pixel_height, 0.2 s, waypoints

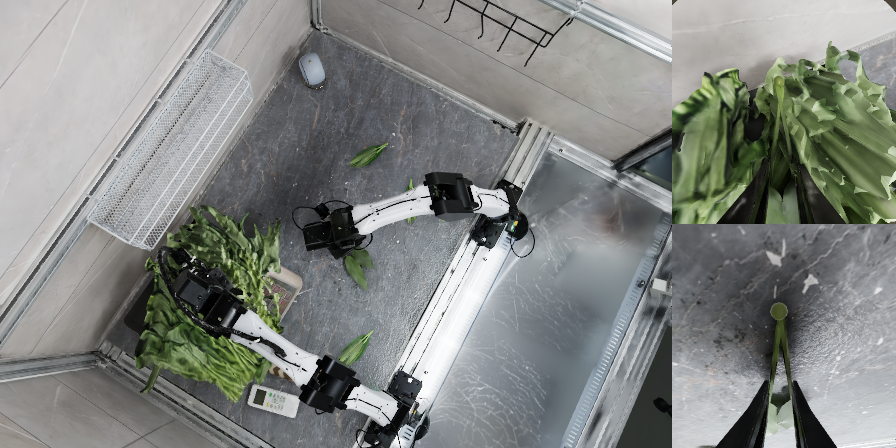R 24 1289 227, 2 100 -1, 80 -2 61, 25. L -329 1143 119, -43 81 41, 77 9 63, 26. Camera 1312, 0 98 22, 100 0 0

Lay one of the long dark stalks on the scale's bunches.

R345245021500500500497 L201279173500500500496
